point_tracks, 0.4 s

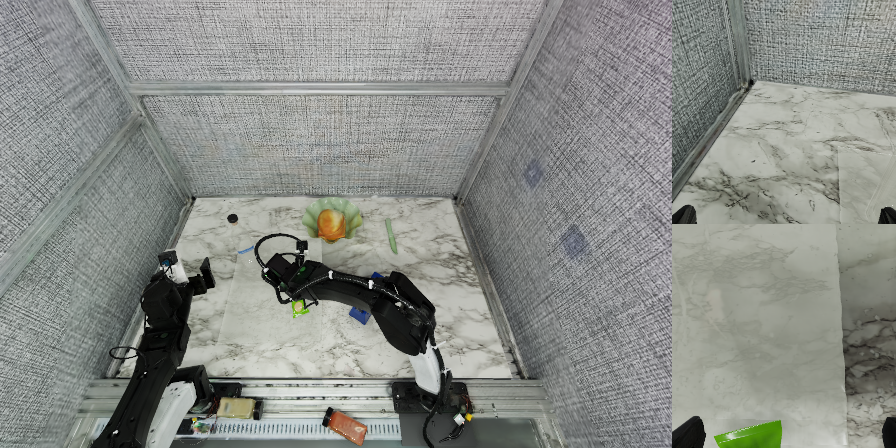R -96 168 892, -2 5 100, 100 -3 2, 92. L -414 116 802, -20 -60 78, 98 -16 13, 93. Camera 885, 0 -64 -77
0: (301.5, 283.6, 0.772)
1: (287.5, 278.1, 0.891)
2: (323.3, 277.0, 0.893)
10: (179.5, 299.3, 0.709)
11: (209.7, 261.6, 0.810)
12: (167.9, 268.8, 0.795)

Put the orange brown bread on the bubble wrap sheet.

0: (309.2, 248.7, 0.837)
1: (300.4, 242.5, 0.963)
2: (333.6, 246.7, 0.949)
10: (179.9, 299.2, 0.711)
11: (210.3, 261.8, 0.812)
12: (168.3, 269.1, 0.797)
